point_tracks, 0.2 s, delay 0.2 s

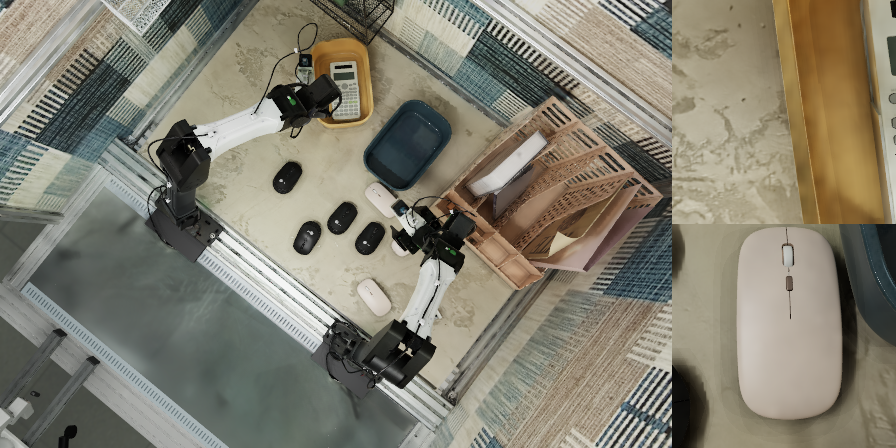R 180 -12 1102, -37 -43 82, 73 -68 -3, 70. L -72 -337 1112, 5 -45 89, 100 5 -3, 66. Camera 1187, -2 -6 -100
0: (429.2, 240.6, 1.003)
1: (391.6, 231.1, 1.103)
2: (416.5, 208.0, 1.101)
10: (303.7, 107.2, 1.005)
11: (325.2, 98.9, 1.111)
12: (293.3, 97.6, 1.114)

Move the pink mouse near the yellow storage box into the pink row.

0: (429.2, 240.6, 1.003)
1: (391.8, 230.9, 1.103)
2: (416.4, 208.1, 1.101)
10: (310.2, 101.3, 1.051)
11: (329.1, 82.7, 1.141)
12: (299.1, 86.8, 1.151)
